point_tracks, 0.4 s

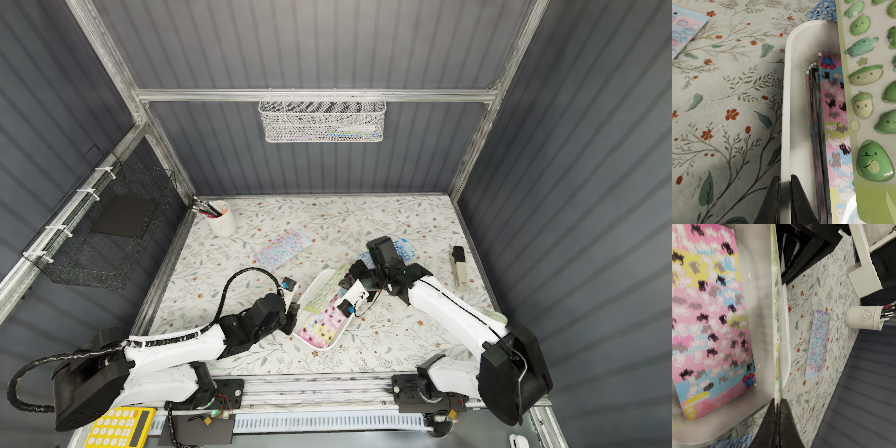R 19 173 795, -70 25 67, -55 -79 -28, 3. L -123 253 841, 44 -7 89, 86 33 -40, 6. Camera 876, 0 -64 -77
0: (375.6, 279.0, 0.714)
1: (344.7, 286.7, 0.798)
2: (340.4, 280.9, 0.791)
10: (270.0, 321.8, 0.734)
11: (299.2, 308.7, 0.836)
12: (292.3, 304.8, 0.847)

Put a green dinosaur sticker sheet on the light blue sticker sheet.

0: (380.3, 267.8, 0.743)
1: (350.6, 269.6, 0.835)
2: (347.9, 264.2, 0.829)
10: (270.0, 321.8, 0.734)
11: (298.3, 308.2, 0.837)
12: (293.1, 305.3, 0.845)
